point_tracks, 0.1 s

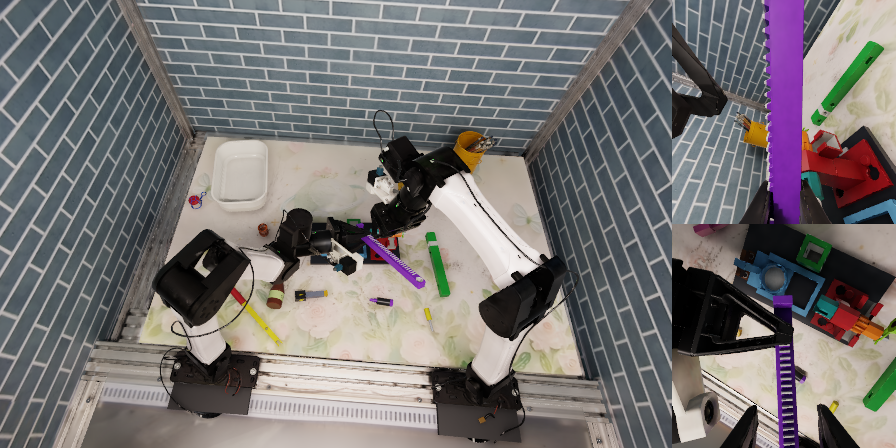R 109 16 796, -27 47 84, 87 -25 42, 41. L 68 32 869, 96 -10 28, -6 85 52, 20. Camera 911, 2 -51 -86
0: (407.6, 203.7, 0.695)
1: (373.0, 234.6, 0.783)
2: (395.0, 227.5, 0.809)
10: (316.6, 242.7, 0.836)
11: (362.8, 243.6, 0.880)
12: (364.4, 230.4, 0.859)

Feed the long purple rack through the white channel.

0: (407.6, 203.7, 0.695)
1: (372.9, 234.7, 0.783)
2: (395.1, 227.5, 0.809)
10: (316.5, 239.9, 0.833)
11: (363.6, 238.8, 0.871)
12: (364.7, 228.0, 0.853)
